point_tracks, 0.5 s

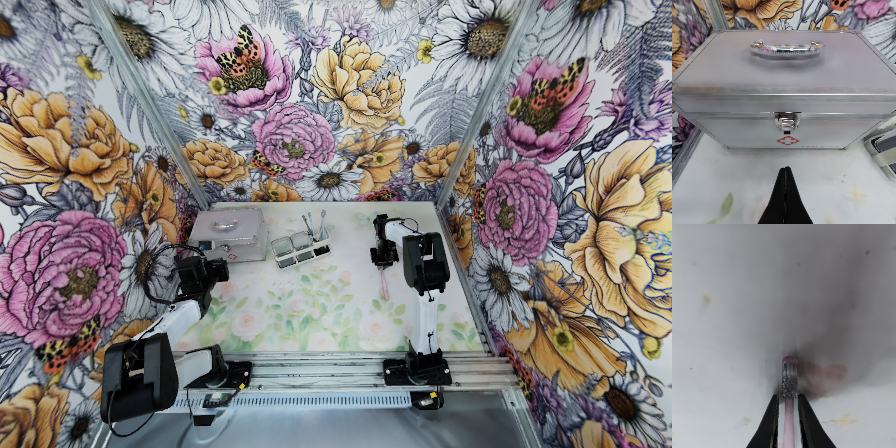R 184 174 1020, 0 68 73, 100 -3 3, 18. L -414 132 900, -7 -36 93, 100 -6 5, 0. Camera 902, 0 -65 -76
0: (385.7, 248.7, 0.932)
1: (376.7, 267.0, 1.019)
2: (386.0, 266.6, 1.021)
10: (206.6, 279.9, 0.788)
11: (223.2, 260.6, 0.900)
12: (217.5, 261.0, 0.899)

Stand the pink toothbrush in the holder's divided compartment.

0: (385.9, 249.2, 0.932)
1: (376.9, 267.7, 1.018)
2: (386.3, 267.4, 1.020)
10: (206.3, 283.7, 0.785)
11: (223.4, 265.0, 0.899)
12: (217.7, 265.4, 0.898)
